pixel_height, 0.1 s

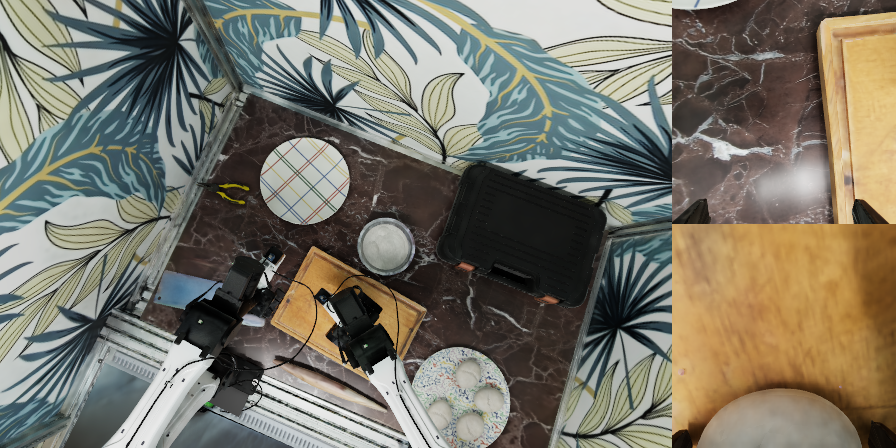R 37 871 -106, -13 99 11, 64 0 77, 90. L -166 795 -15, 19 94 28, 82 1 -57, 79. Camera 909, 0 99 15, 100 0 0

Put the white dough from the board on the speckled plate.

R350316038499500499501 L265280114500500500501
